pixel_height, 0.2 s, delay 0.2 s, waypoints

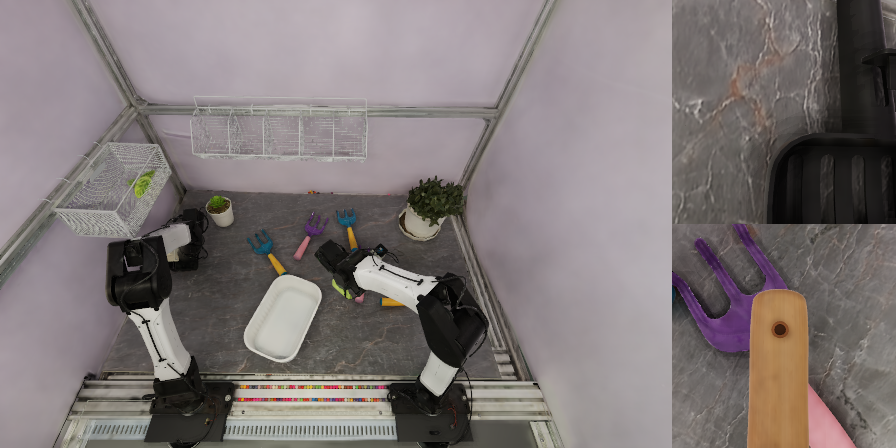R 88 787 437, 28 82 50, 67 21 -71, 22. L -504 856 507, -54 84 6, -22 -21 95, 36. Camera 889, 1 78 63, 100 -2 0

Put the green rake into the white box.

R316289121506466505478 L182267027499501498499
